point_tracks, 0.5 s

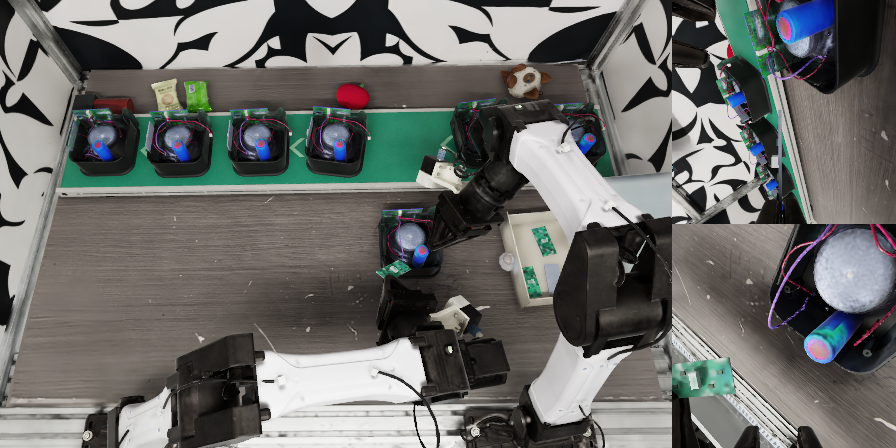R 166 29 800, -47 63 62, 77 -6 64, 17. L 85 93 767, -17 -58 80, -17 82 55, 1. Camera 881, -2 -41 -91
0: (488.2, 191.6, 0.726)
1: (431.9, 242.9, 0.788)
2: (446.5, 241.1, 0.812)
10: (414.0, 344.1, 0.671)
11: (389.4, 289.2, 0.773)
12: (392.6, 279.1, 0.761)

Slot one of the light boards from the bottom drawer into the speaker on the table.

0: (511.9, 175.8, 0.737)
1: (452.6, 221.4, 0.809)
2: (468.5, 221.9, 0.829)
10: (417.0, 323.2, 0.679)
11: (388.9, 283.7, 0.789)
12: (386.8, 273.4, 0.780)
